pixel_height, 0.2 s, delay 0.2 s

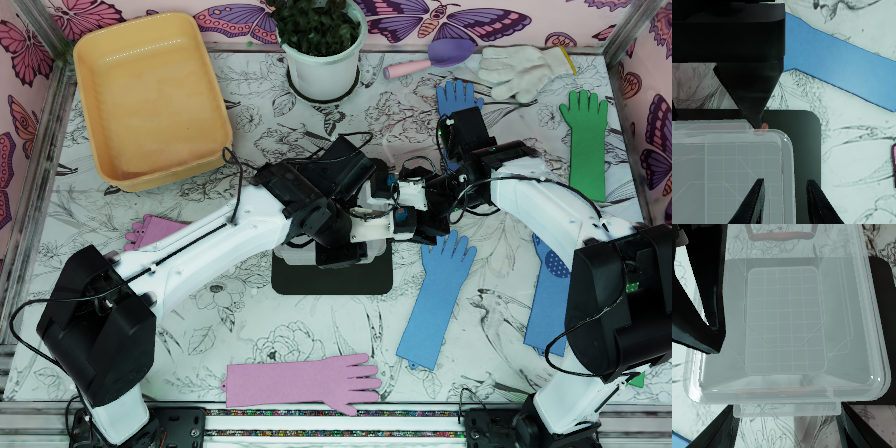R 99 778 328, -65 76 -1, -2 -1 100, 69. L 44 757 266, 45 89 0, 2 -1 -100, 32. Camera 864, 1 93 38, 100 -1 0

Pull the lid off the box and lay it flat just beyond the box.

R392217085500500500486 L361249098500499501500
